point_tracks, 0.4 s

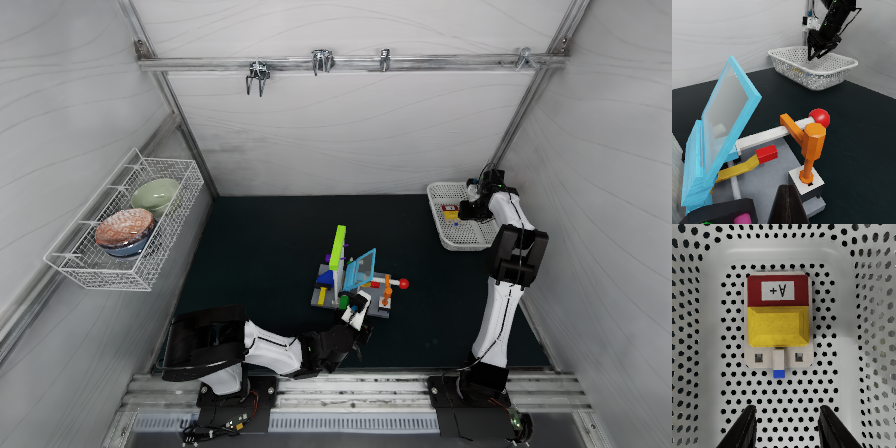R 491 -33 1036, 2 21 98, 100 1 -3, 38. L 85 219 750, 57 -50 65, 81 44 -38, 0. Camera 862, -1 -65 -76
0: (481.7, 206.7, 0.919)
1: (458.2, 215.2, 1.037)
2: (473.8, 215.3, 1.035)
10: (342.8, 338.1, 0.672)
11: (370.4, 306.3, 0.746)
12: (364.2, 302.3, 0.754)

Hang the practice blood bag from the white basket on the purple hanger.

0: (480.2, 208.9, 0.918)
1: (456.8, 219.6, 1.034)
2: (472.2, 219.6, 1.033)
10: (342.8, 338.1, 0.672)
11: (370.4, 306.3, 0.746)
12: (364.1, 302.2, 0.754)
